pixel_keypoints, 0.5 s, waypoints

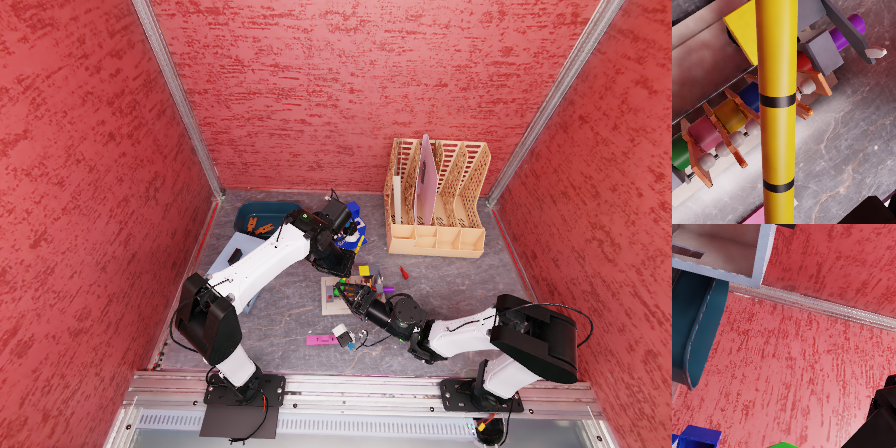R 14 171 751, -82 -44 36, -13 -48 -87, 42. L 26 132 770, 40 54 73, 82 14 -56, 7. Camera 872, 2 -63 -77

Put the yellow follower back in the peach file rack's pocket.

R544633503505600498504591507 L490542500513574503506573497
